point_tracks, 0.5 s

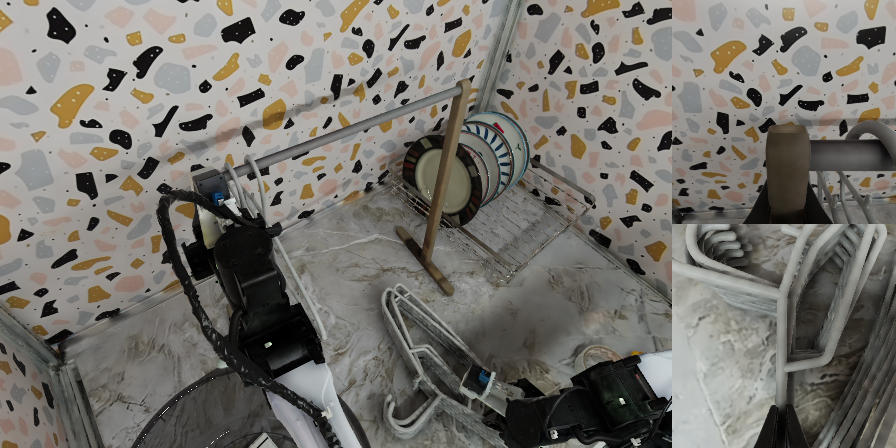R 258 328 755, -41 38 83, 51 -66 56, 6. L -176 -25 610, -50 -66 56, 86 -38 33, 17. Camera 870, 1 -64 -77
0: (547.2, 417.9, 0.656)
1: (487.6, 426.8, 0.748)
2: (492.5, 413.0, 0.762)
10: (240.1, 269.4, 0.543)
11: (218.9, 200.9, 0.616)
12: (192.9, 210.7, 0.603)

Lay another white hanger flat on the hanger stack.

0: (548.5, 417.1, 0.661)
1: (489.3, 421.7, 0.756)
2: (493.2, 411.1, 0.767)
10: (240.2, 269.5, 0.543)
11: (213.0, 203.1, 0.613)
12: (198.8, 208.5, 0.606)
